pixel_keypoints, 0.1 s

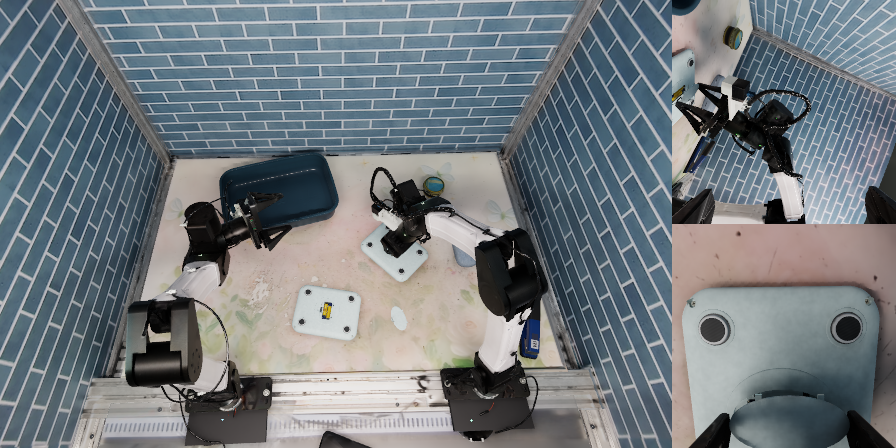R 171 52 1055, -18 33 93, 71 -61 35, 66. L -129 -26 884, 88 -37 28, -15 -80 -58, 87. Camera 980, -1 -51 -86

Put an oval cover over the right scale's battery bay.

R574513504552547504569521501 L399512500441454498452512502
